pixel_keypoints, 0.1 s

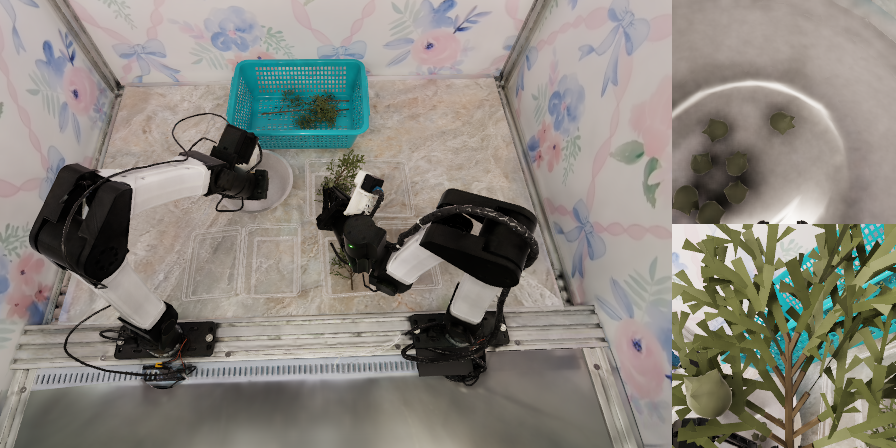R -13 -73 829, -37 -78 50, 74 9 67, 7. L -189 -87 937, 17 3 98, 98 4 -18, 13. Camera 838, 0 -46 -89

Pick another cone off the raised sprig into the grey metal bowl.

R515516500490448503498451497 L402436500431446498415446501
